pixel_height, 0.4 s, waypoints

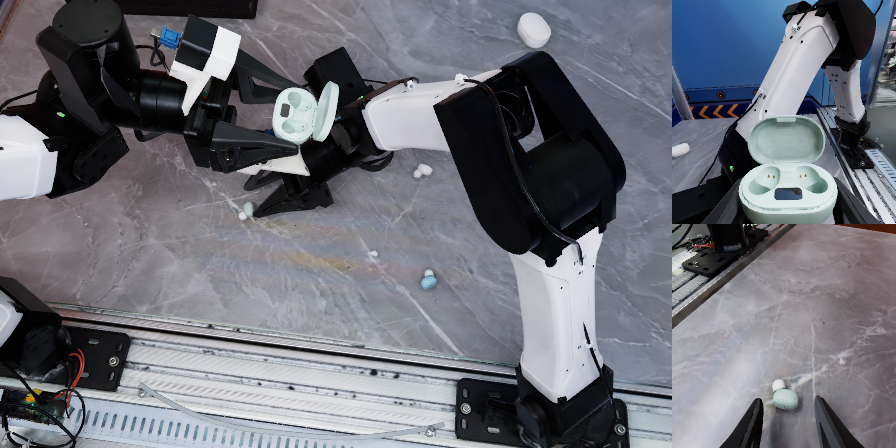R -102 671 352, -81 52 -26, -32 -2 95, 37. L -45 456 326, 99 3 -13, -14 4 -99, 59. Camera 701, 0 91 42, 100 0 0

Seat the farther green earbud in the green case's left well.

R252207012498497501499 L289119246500500500488
